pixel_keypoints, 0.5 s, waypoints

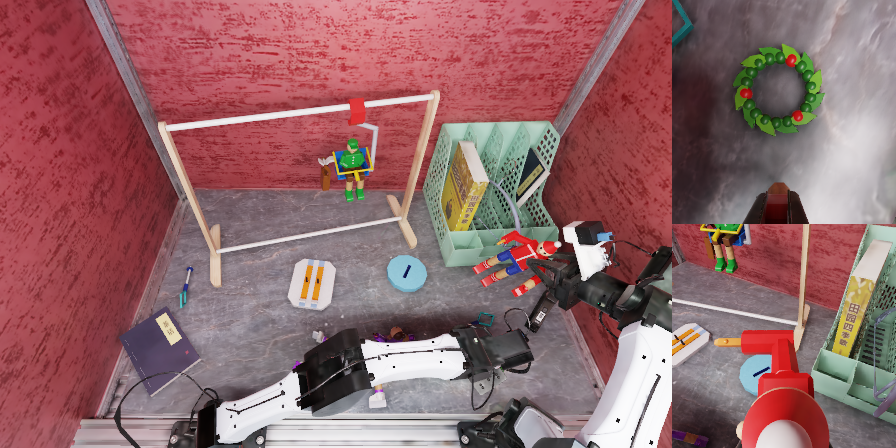R 385 69 668, -47 -37 80, 87 -38 33, 26. L 332 328 815, 40 39 83, 45 70 -55, 12. Camera 890, 2 -63 -77

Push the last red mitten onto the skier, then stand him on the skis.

R746586517674562527680553515 L618716432621717458616703446
